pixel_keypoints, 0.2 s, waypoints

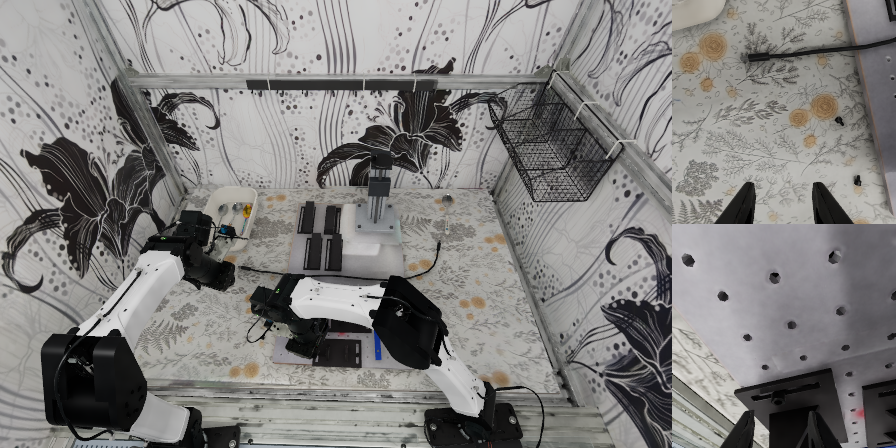R -50 304 822, 19 68 71, 38 -72 58, 32. L -280 138 840, 11 36 93, 95 23 -21, 38. Camera 869, -2 -65 -76

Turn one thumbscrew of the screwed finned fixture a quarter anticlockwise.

R467654507476701509484675503 L366565500400587499378577501
